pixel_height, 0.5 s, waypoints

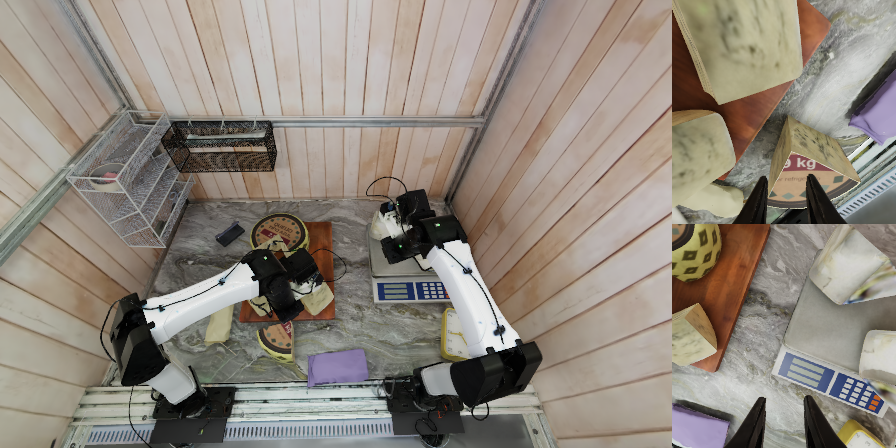R 151 633 425, -18 89 42, 92 1 38, 25. L -127 746 303, 5 100 5, 60 1 -80, 30. Camera 890, 0 77 63, 100 0 0

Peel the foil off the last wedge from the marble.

R391251257501501501500 L293310137499497498499
